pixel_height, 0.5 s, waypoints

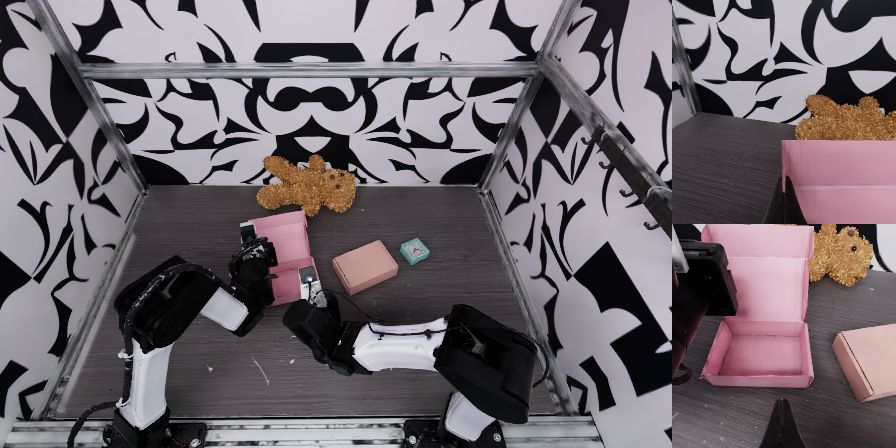R -54 755 398, -25 48 84, 96 -1 28, 0. L -208 740 560, -26 1 96, 96 1 26, 0. Camera 878, 1 78 63, 100 -1 0

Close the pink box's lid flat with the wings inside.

R309295123 L252235139501493500500
